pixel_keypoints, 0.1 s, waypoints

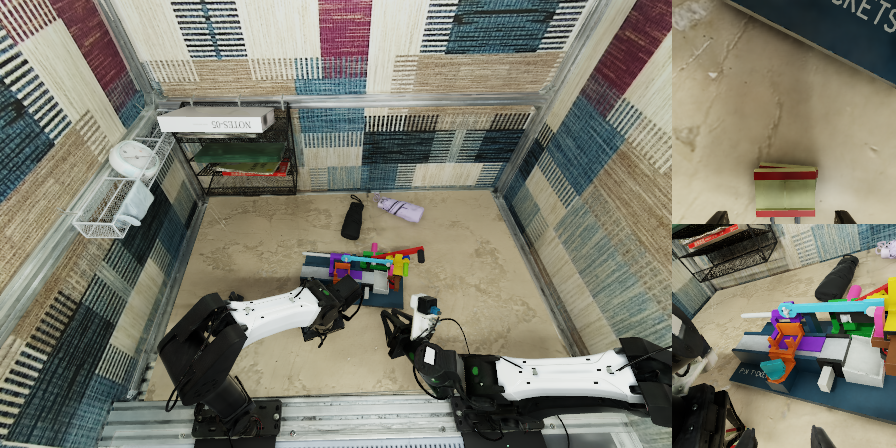R 127 212 723, -44 -50 75, 86 1 52, 29. L -41 276 836, -6 45 89, 94 -27 20, 52. Camera 863, -1 -63 -78

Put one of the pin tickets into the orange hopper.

R587697499547637502561633497 L487641515497647512475658515
